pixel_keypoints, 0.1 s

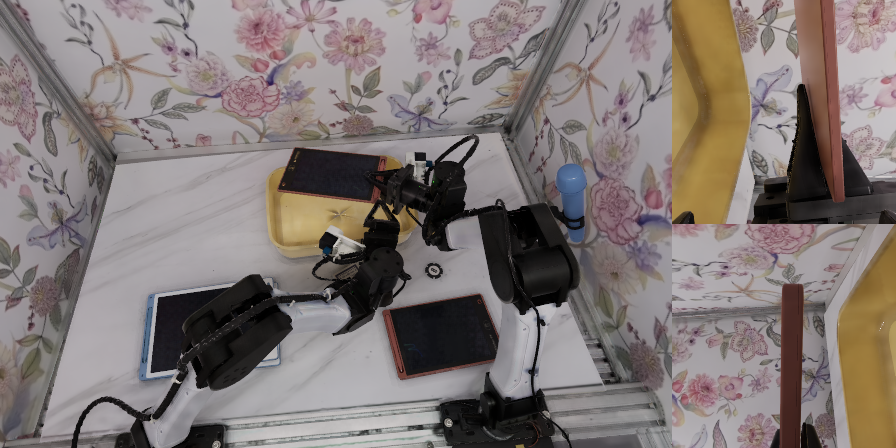R 75 -105 889, -84 -40 37, 5 62 78, 5. L 87 -12 846, 6 -79 60, 6 -60 -80, 83. Camera 847, -2 -55 -84

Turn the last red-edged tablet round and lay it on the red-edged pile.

R584458490536417490536426485 L535535494535436482531484494
